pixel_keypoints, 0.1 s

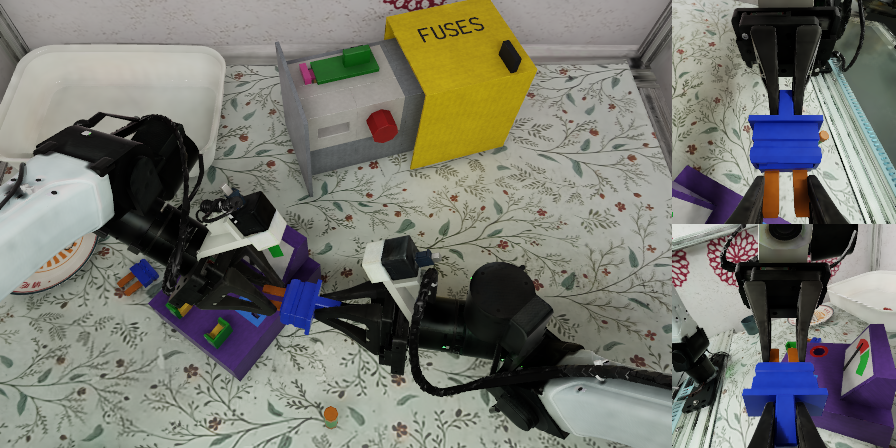R -6 93 570, -98 -11 17, 20 -69 70, 12. L -76 77 574, 79 53 31, -19 69 -69, 28. Camera 708, 0 -49 -87

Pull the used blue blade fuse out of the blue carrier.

R614655506503642516507621502 L332518505424613526430592492
